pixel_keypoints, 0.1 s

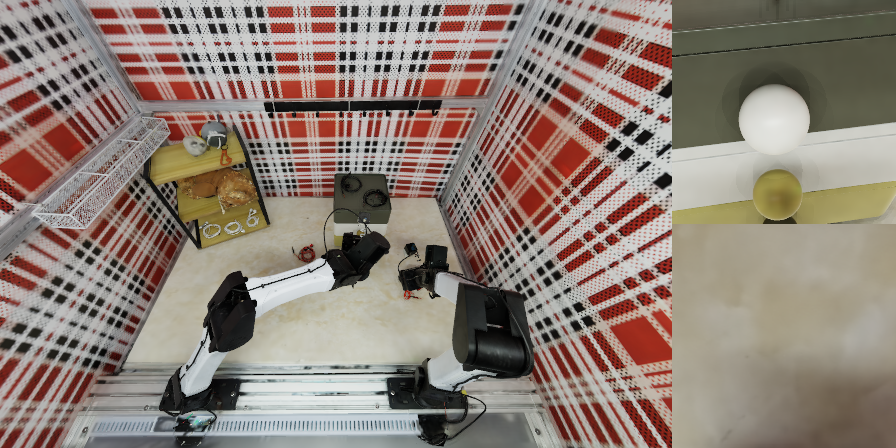R 264 191 852, -13 16 98, 97 -20 16, 55. L 82 41 759, 15 -41 90, 99 13 -10, 56. Camera 794, -1 -64 -77

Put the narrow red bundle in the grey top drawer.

R588582501563582501580576499 L523549508535522508515518506
